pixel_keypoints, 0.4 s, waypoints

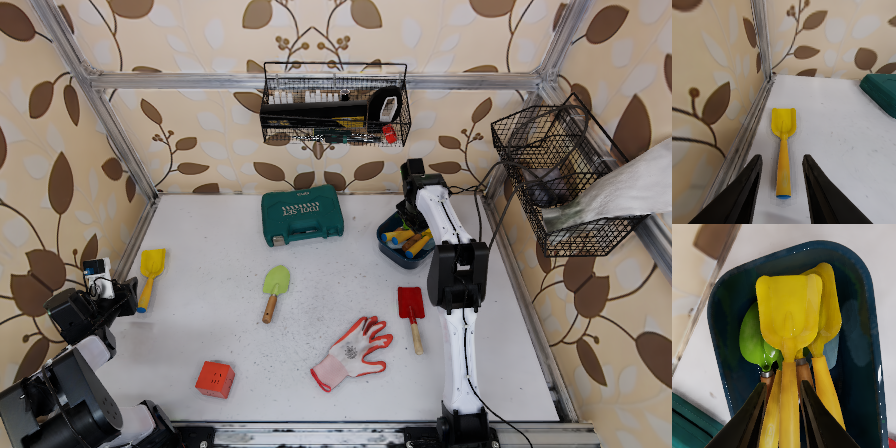R 230 0 1053, 17 35 92, 55 74 -39, 36. L -516 144 880, -10 -45 89, 99 -10 6, 46. Camera 889, -1 -64 -76

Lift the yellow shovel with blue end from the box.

R581479506575496503585513506 L266638500304586500274590500
